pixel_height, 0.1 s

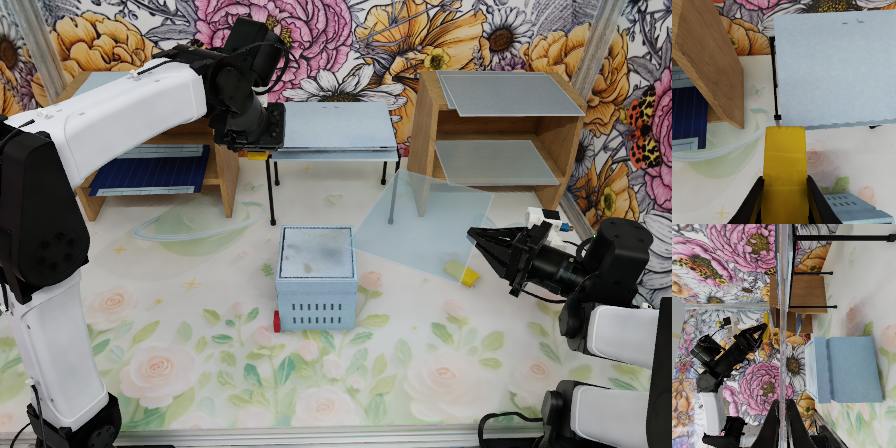R 218 470 510, -79 2 61, 1 100 -2, 3. L -117 409 671, 5 73 68, 100 -2 -5, 30. Camera 664, 1 66 75, 100 -2 0

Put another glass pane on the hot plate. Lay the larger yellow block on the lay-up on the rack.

R454231204506486500497 L267117280507512500485
